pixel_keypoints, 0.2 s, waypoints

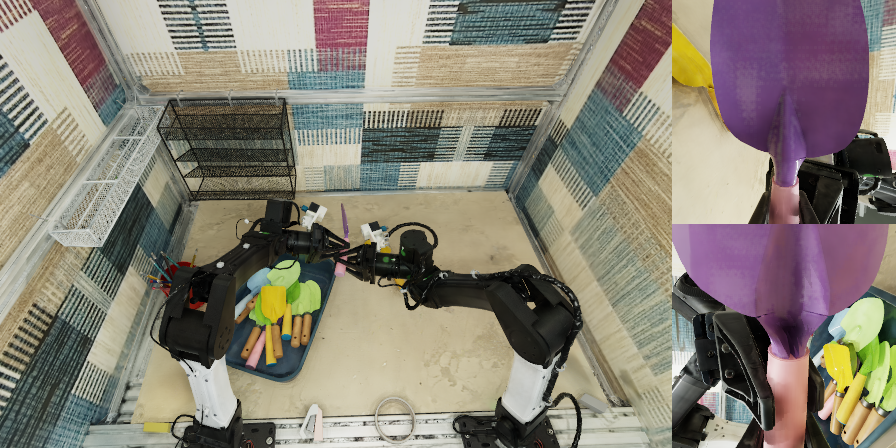R 10 89 833, -98 -8 20, 12 56 82, 24. L 18 58 852, 97 12 23, 26 -51 -82, 20. Camera 876, -1 -64 -77

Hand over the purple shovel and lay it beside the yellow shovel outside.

R553562500504552512505557489 L460527500509532510506537491
